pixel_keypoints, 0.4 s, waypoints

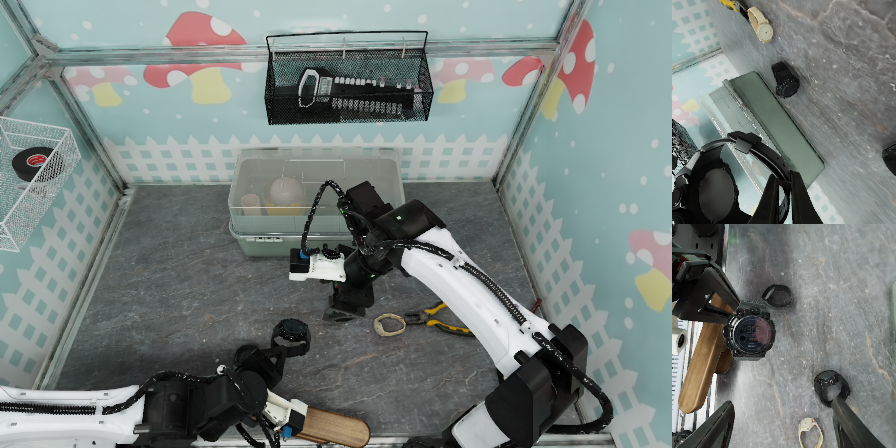R -14 131 712, -54 57 62, -4 -76 65, 69. L -106 243 745, 44 -26 86, -58 65 49, 8. Camera 886, 0 -62 -78

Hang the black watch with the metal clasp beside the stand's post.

R521573484485664468480603472 L402753497441696494446687496
